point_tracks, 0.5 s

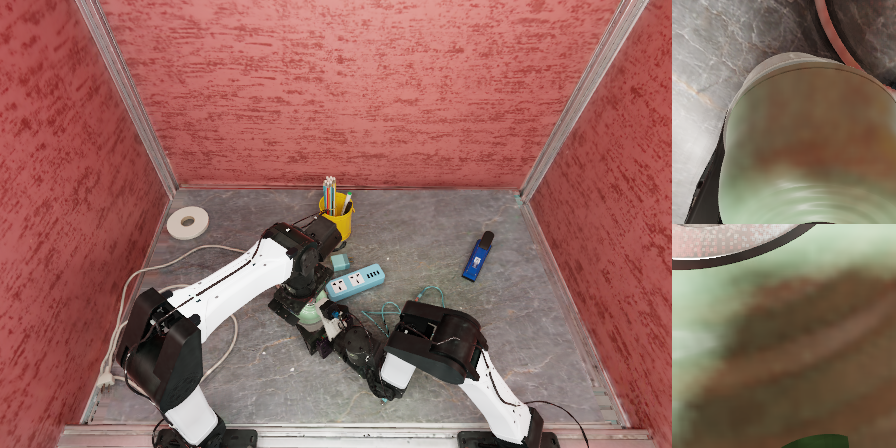R -55 226 911, -68 -44 59, 73 -52 45, 83. L -69 170 820, 1 53 85, 59 -69 43, 95. Camera 885, 1 -64 -77
0: (347.5, 347.3, 0.840)
1: (297.2, 329.6, 0.888)
2: (329.0, 303.2, 0.934)
10: (299.6, 278.6, 0.719)
11: (320.3, 281.4, 0.845)
12: (287.8, 321.7, 0.795)

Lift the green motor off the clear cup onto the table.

0: (347.5, 347.2, 0.840)
1: (298.3, 328.5, 0.889)
2: (327.9, 304.0, 0.932)
10: (299.5, 283.6, 0.765)
11: (323.2, 285.0, 0.889)
12: (292.5, 324.1, 0.844)
